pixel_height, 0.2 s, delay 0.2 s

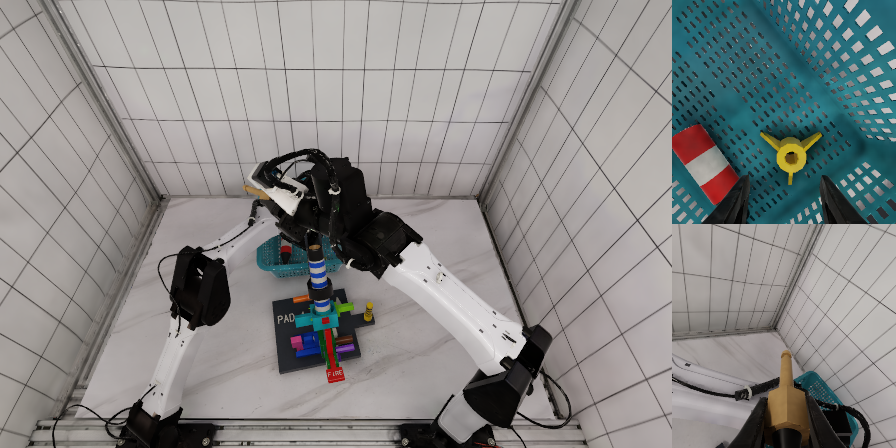R -117 450 447, -76 26 59, 48 -38 79, 26. L -76 800 607, 19 93 32, 85 0 -53, 48. Camera 886, 0 76 65, 100 0 0

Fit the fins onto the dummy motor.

R271197437500500500489 L310246072493501503501
